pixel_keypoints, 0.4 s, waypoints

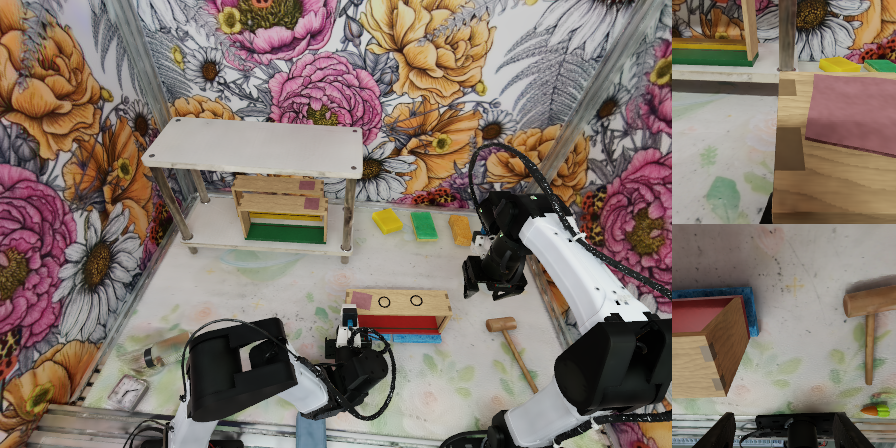R 314 152 707, -3 72 70, 100 6 -2, 60. L 26 224 782, 0 -59 81, 100 2 2, 7. Camera 790, 4 -69 -72

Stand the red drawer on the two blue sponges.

R598556518565600525604613513 L505723530508658534500656532
